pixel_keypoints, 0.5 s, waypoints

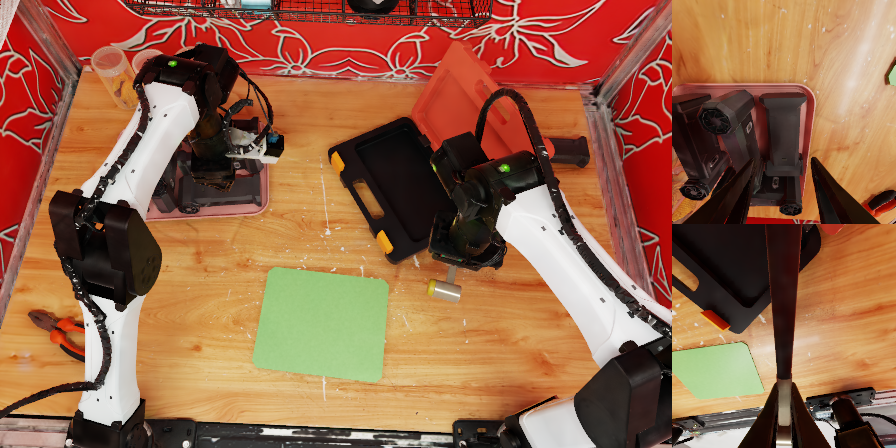R 185 56 764, -1 42 91, 96 25 -10, 13. L -199 -92 869, 2 41 91, 7 91 -41, 59. Camera 852, 2 -41 -91

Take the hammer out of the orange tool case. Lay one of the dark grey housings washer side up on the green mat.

R667568472639599479648615473 L370365507385455504386394507
